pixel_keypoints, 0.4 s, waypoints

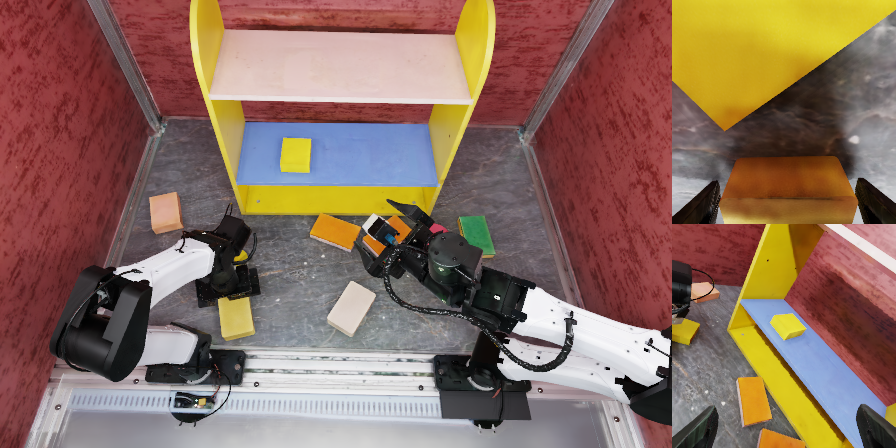R 73 2 742, -61 -54 58, 61 -78 -8, 90. L -239 170 951, -2 51 86, 97 -19 14, 86. Camera 923, 2 -53 -85

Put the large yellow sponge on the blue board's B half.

R588561503520540504560466503 L387579503419603501377617502
